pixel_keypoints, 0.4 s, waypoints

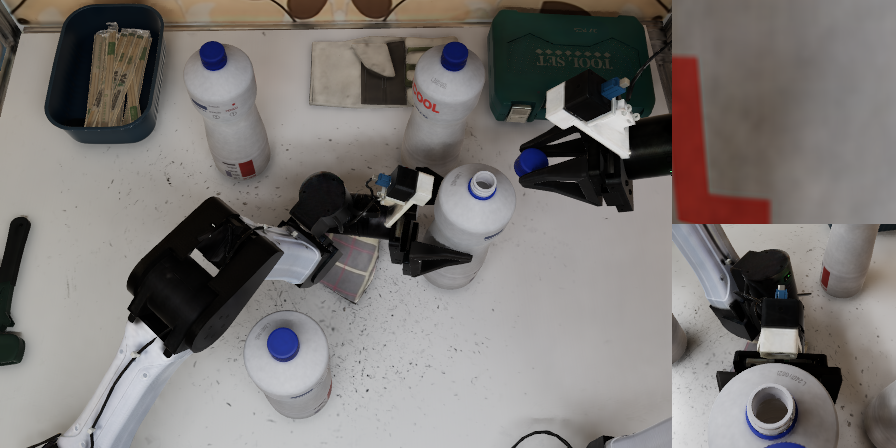R 205 -61 642, -83 10 54, 16 -90 40, 30. L 164 4 787, 97 12 -22, -20 89 -41, 77. Camera 854, -1 -40 -92

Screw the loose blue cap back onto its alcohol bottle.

R782370515664441521662399511 L536488500624547505631464496
